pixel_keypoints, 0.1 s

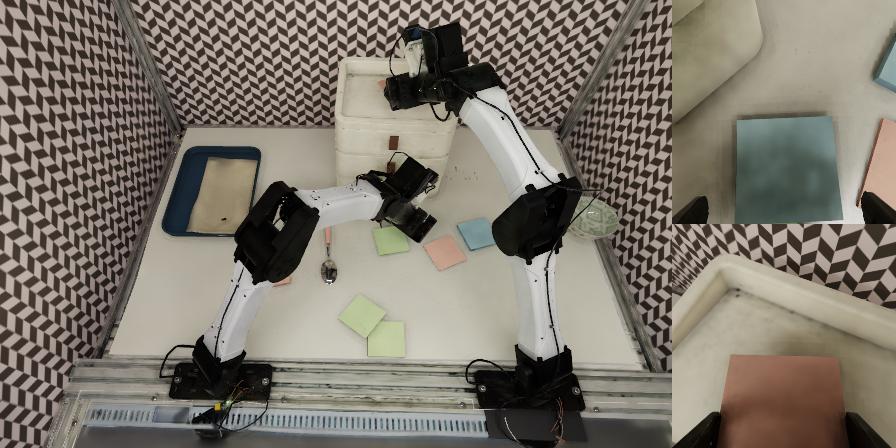R 147 -295 891, -29 -27 92, 93 -31 20, 75. L 179 -13 988, 40 15 90, 70 58 -41, 93. Camera 859, -2 -57 -82

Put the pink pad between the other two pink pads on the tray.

R590301524553306526574296516 L564482518596515516557475517
